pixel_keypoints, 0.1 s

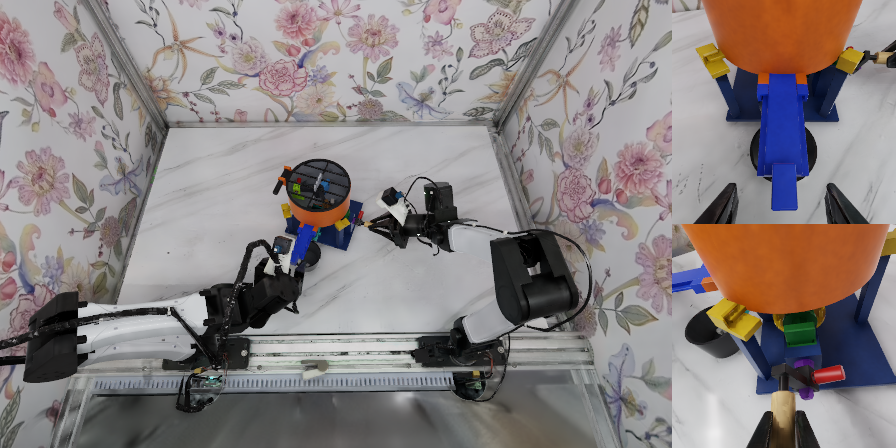R 99 4 926, -86 1 50, 35 -72 60, 14. L -104 92 841, 30 -45 84, 94 29 -18, 55. Camera 903, 0 -50 -87

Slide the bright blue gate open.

R581515511535523516538516508 L433605500470564501443552499
